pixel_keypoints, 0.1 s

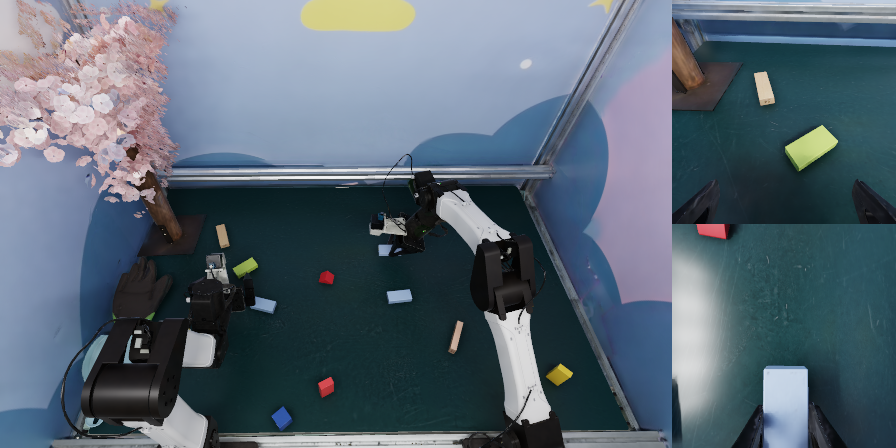R 152 66 1018, -48 55 68, 1 -77 63, 28. L -269 136 934, -10 -44 89, 99 -7 8, 96. Camera 876, 0 -63 -77

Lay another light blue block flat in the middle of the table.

R581501504554546506552536489 L384629500
